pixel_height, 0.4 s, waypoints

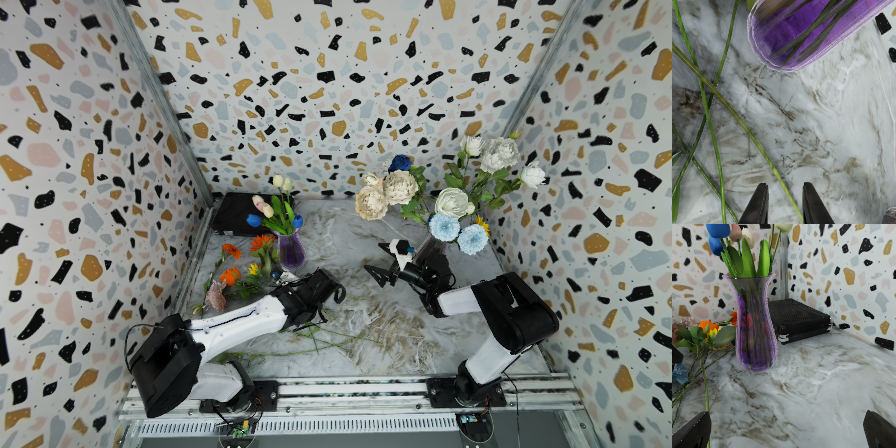R 131 718 474, -86 4 52, 52 2 86, 93. L -73 763 399, -3 70 71, 55 -58 60, 18. Camera 881, 1 76 64, 100 -1 0

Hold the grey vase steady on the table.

R424270143502533500501 L342266156546531510499
